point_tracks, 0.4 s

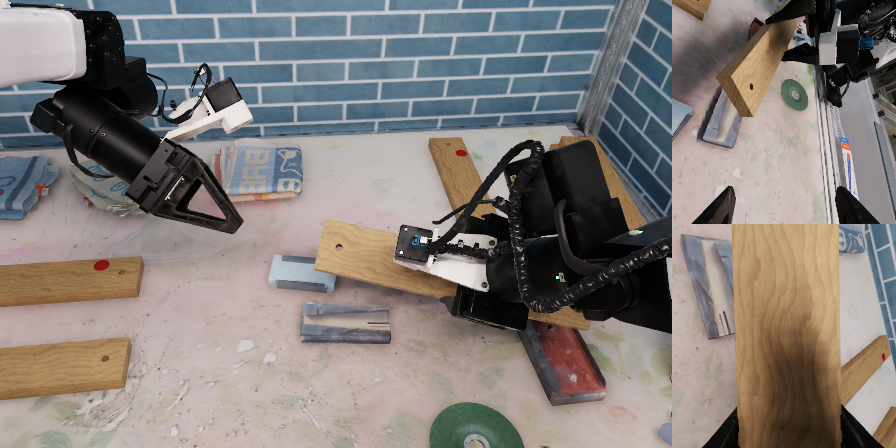R 130 54 617, -37 10 92, 22 -95 19, 58. L -108 -4 570, 81 58 13, 13 5 -99, 66. Camera 561, 3 -75 -66
0: (530.6, 271.0, 0.506)
1: (448.5, 308.7, 0.610)
2: (461.6, 239.4, 0.625)
10: (127.4, 148.8, 0.554)
11: (226.1, 221.8, 0.527)
12: (231.5, 217.8, 0.612)

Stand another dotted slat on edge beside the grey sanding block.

0: (543.7, 271.3, 0.481)
1: (449.7, 280.1, 0.586)
2: (452.9, 244.0, 0.587)
10: (157.3, 151.2, 0.555)
11: (261.8, 213.7, 0.524)
12: (263.7, 214.6, 0.609)
